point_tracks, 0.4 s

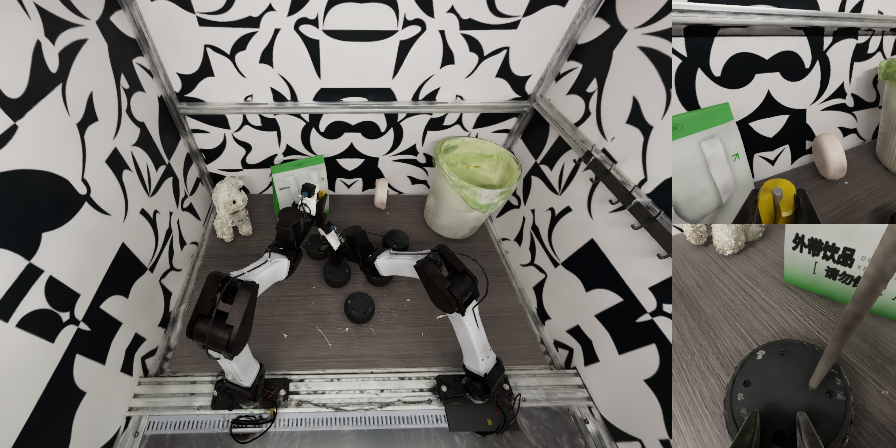R -42 81 1014, -71 -10 70, 59 -62 52, 22. L -45 -84 868, 41 -72 56, 91 35 -23, 22. Camera 898, 2 -63 -78
0: (349.1, 252.3, 0.930)
1: (320.4, 250.7, 1.003)
2: (327.7, 242.9, 1.025)
10: (302.4, 224.9, 0.801)
11: (327.4, 198.9, 0.864)
12: (315.1, 194.4, 0.873)

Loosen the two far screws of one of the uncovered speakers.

0: (348.9, 247.5, 0.916)
1: (317.1, 246.3, 0.980)
2: (328.4, 234.3, 1.012)
10: (292.4, 222.3, 0.779)
11: (315.4, 193.8, 0.841)
12: (309.4, 191.7, 0.846)
